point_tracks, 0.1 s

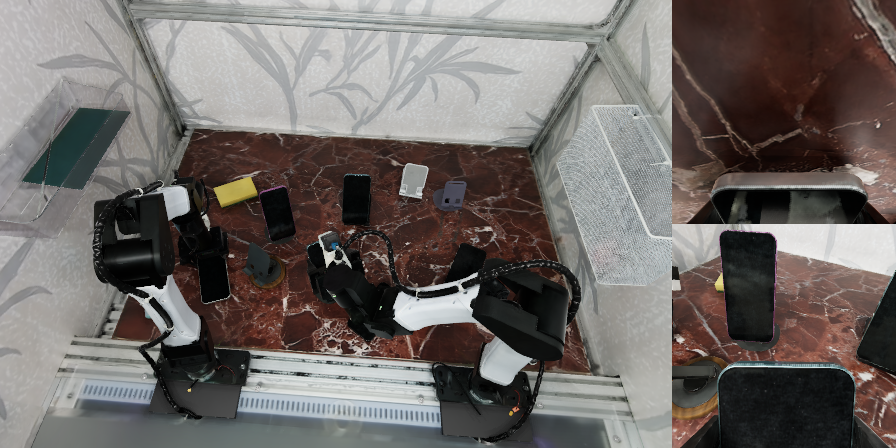R -24 78 875, -41 -48 78, 90 -36 25, 72. L -322 95 987, 6 60 79, 96 -25 12, 72. Camera 898, 1 -55 -84
0: (348.4, 290.0, 0.782)
1: (307.3, 265.7, 0.864)
2: (343.5, 250.4, 0.887)
10: (195.4, 233.4, 0.892)
11: (229.3, 256.0, 0.993)
12: (193.8, 265.1, 0.982)

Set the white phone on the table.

0: (349.3, 291.7, 0.783)
1: (304.1, 269.2, 0.862)
2: (347.8, 250.0, 0.890)
10: (195.0, 238.1, 0.891)
11: (231.3, 262.0, 0.990)
12: (187.6, 272.9, 0.972)
